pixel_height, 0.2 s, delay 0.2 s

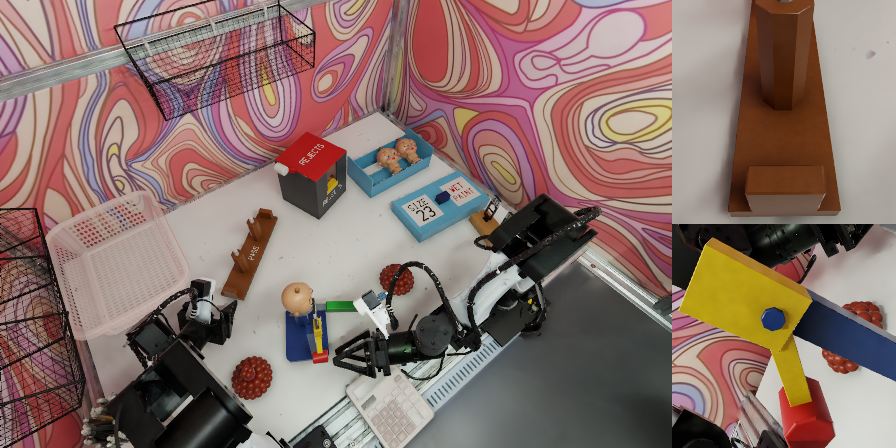R 2 689 179, -99 13 -10, 7 86 51, 55. L -275 755 316, 21 46 86, 97 -1 -23, 58. Camera 805, -1 81 58, 100 1 0

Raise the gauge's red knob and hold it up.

R342355114500502500501 L222303051500500500501
